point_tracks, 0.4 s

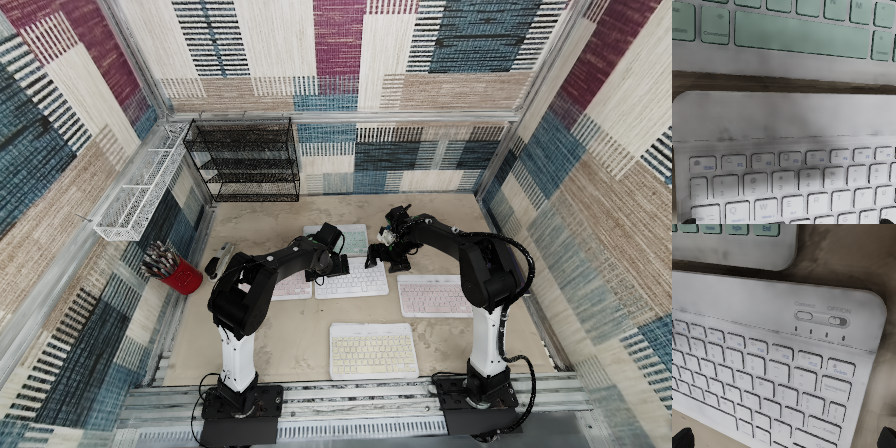R 148 147 958, -41 61 68, 91 21 36, 93. L -19 162 954, 20 39 90, 97 -21 -13, 93. Camera 884, 0 -63 -78
0: (399.8, 247.9, 0.876)
1: (365.2, 264.9, 0.937)
2: (393.8, 270.0, 0.978)
10: (321.6, 262.7, 0.846)
11: (346.8, 269.0, 0.947)
12: (314.3, 275.2, 0.961)

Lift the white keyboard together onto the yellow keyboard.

0: (399.6, 246.9, 0.876)
1: (365.0, 264.0, 0.937)
2: (393.7, 269.2, 0.978)
10: (321.3, 263.4, 0.847)
11: (346.4, 269.9, 0.948)
12: (313.8, 276.2, 0.961)
